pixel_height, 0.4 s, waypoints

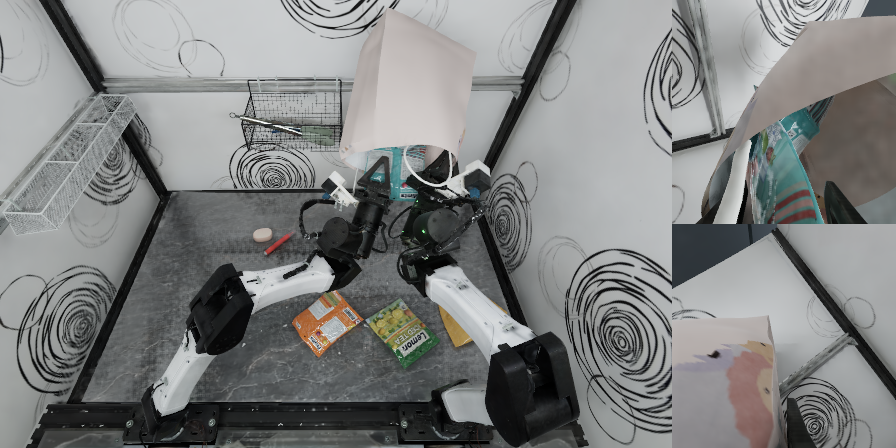R 223 415 519, 40 -44 80, 81 57 -9, 4. L 103 461 534, 33 -53 78, -22 -85 -48, 54. Camera 879, 0 77 64, 100 0 0

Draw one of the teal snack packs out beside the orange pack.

R444159444495500495497 L385171405502499502501
